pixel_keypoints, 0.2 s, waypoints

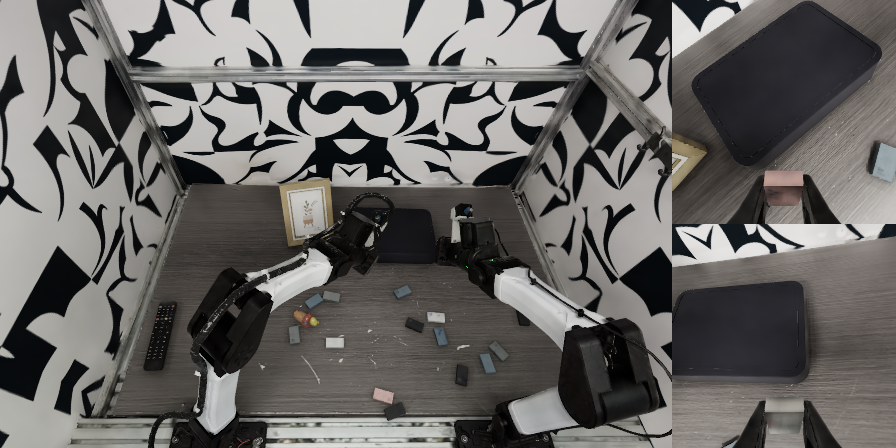R 278 54 927, -11 -16 98, 99 9 13, 23. L 78 69 944, 37 -1 93, 76 57 -30, 23. Camera 900, 1 -62 -79

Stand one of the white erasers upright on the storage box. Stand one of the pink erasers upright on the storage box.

R621537524594503510606502509 L512528504538508493527499489
